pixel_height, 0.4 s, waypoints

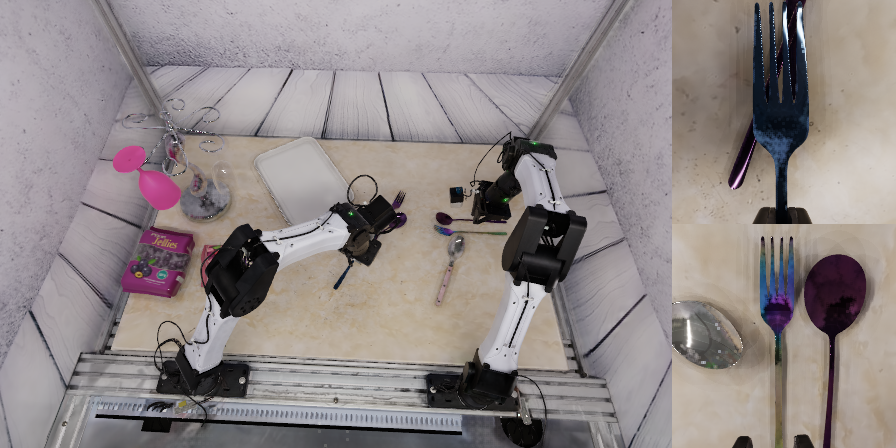R 376 837 522, -21 98 0, 4 1 100, 19. L 62 871 434, 13 96 25, 85 2 -53, 4. Camera 927, 0 86 51, 100 0 0

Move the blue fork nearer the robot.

R477217090500500500499 L365277072512451494496
